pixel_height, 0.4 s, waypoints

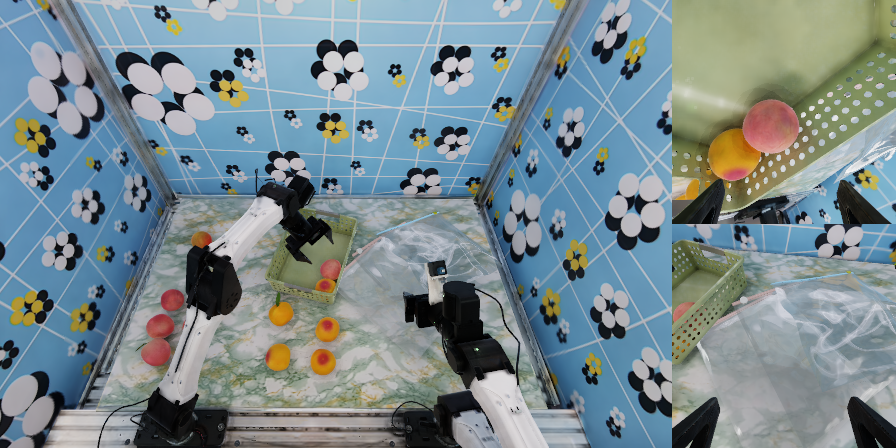R 214 728 377, -12 58 81, 99 0 15, 92. L -49 782 543, 47 88 -6, 73 -35 59, 81. Camera 904, 0 77 63, 100 0 0

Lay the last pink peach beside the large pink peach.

R425294176500500500501 L320253114497500501501
